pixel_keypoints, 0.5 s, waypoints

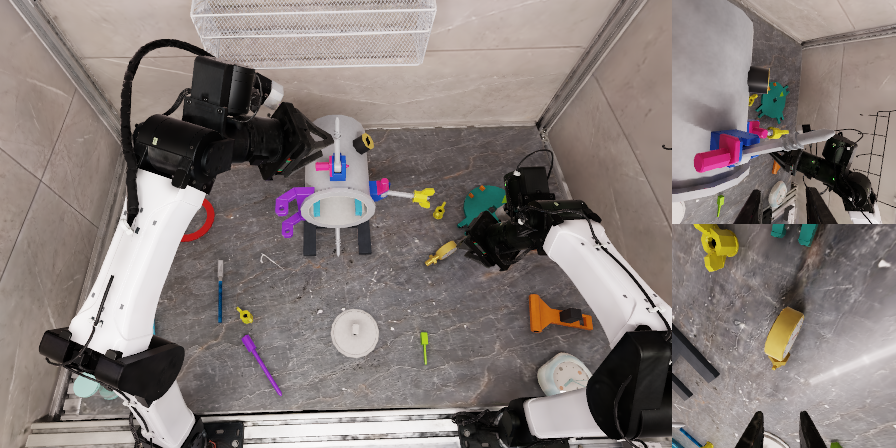R 270 51 791, -33 24 91, 69 73 5, 23. L -25 -122 594, 71 -10 70, 59 -45 -67, 24. Camera 838, 0 -45 -89

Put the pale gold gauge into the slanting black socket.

R667485556618515538634542523 L417378497491371498477394494
